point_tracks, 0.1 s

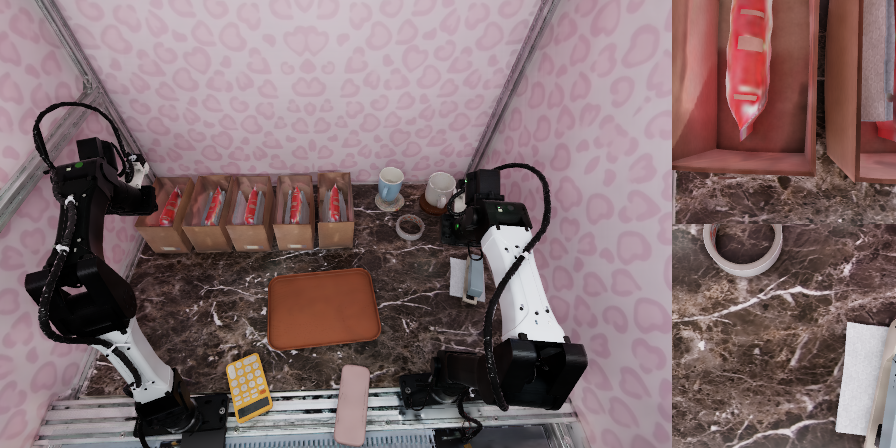R 284 26 789, 3 15 99, 100 7 -4, 40. L -485 -42 839, -3 19 98, 100 -3 4, 25. Camera 881, 1 -61 -79
0: (471.0, 227.6, 0.670)
1: (439.8, 233.7, 0.790)
2: (464.6, 235.5, 0.788)
10: (120.8, 195.4, 0.721)
11: (158.3, 207.7, 0.840)
12: (140.7, 208.2, 0.838)

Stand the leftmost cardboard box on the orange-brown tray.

0: (471.0, 227.7, 0.670)
1: (439.9, 233.7, 0.790)
2: (464.5, 235.5, 0.788)
10: (128.9, 190.5, 0.745)
11: (163.5, 203.0, 0.863)
12: (148.1, 203.6, 0.862)
